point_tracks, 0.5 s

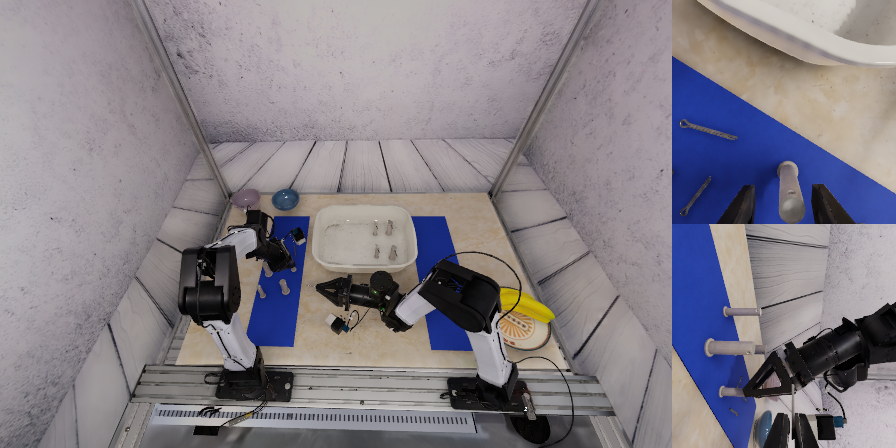R -44 186 817, -97 -13 19, -6 -67 -74, 2. L -158 125 962, 46 37 81, 50 65 -58, 33. Camera 862, -4 -65 -76
0: (362.0, 295.8, 0.794)
1: (321.3, 290.3, 0.825)
2: (320.6, 286.5, 0.809)
10: (266.5, 250.3, 0.865)
11: (292.8, 266.3, 0.947)
12: (286.4, 255.0, 0.977)

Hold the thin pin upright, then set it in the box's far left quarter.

0: (362.0, 295.8, 0.794)
1: (321.3, 290.1, 0.825)
2: (320.6, 286.7, 0.810)
10: (266.7, 251.0, 0.865)
11: (293.2, 267.4, 0.945)
12: (287.0, 256.0, 0.977)
